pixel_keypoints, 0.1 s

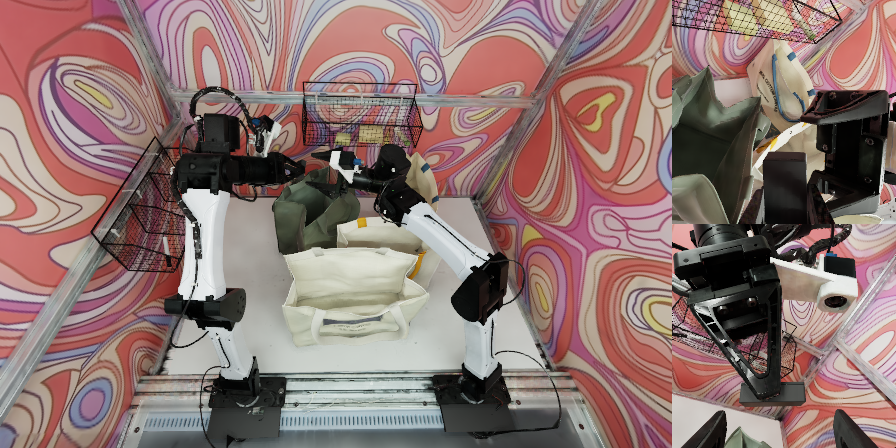R -54 -131 668, -98 -18 -2, 18 -97 14, 69. L -95 -126 659, 71 -11 69, 70 2 -72, 25. Camera 886, 1 -63 -78

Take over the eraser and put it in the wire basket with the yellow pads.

R519433500468447503475391505 L414419503465421507456423499
